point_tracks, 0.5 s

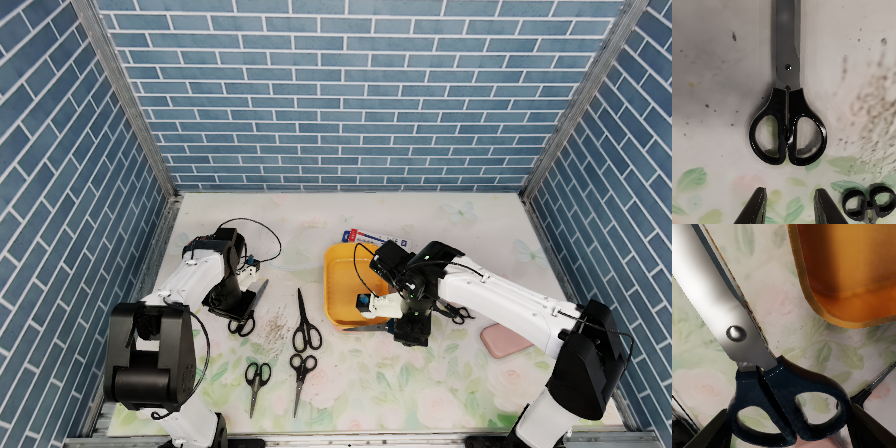R 158 220 807, 3 61 79, 19 -78 59, 68. L -234 218 878, -2 66 75, 94 27 -21, 29. Camera 887, 2 -64 -77
0: (417.1, 301.1, 0.712)
1: (407.6, 345.7, 0.781)
2: (410.5, 307.1, 0.833)
10: (225.8, 290.1, 0.788)
11: (245.7, 320.2, 0.873)
12: (227.3, 313.5, 0.884)

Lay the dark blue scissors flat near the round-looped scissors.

0: (412.3, 303.8, 0.715)
1: (422.1, 336.7, 0.798)
2: (388.7, 315.0, 0.828)
10: (225.8, 289.6, 0.787)
11: (245.7, 319.4, 0.873)
12: (228.1, 313.0, 0.883)
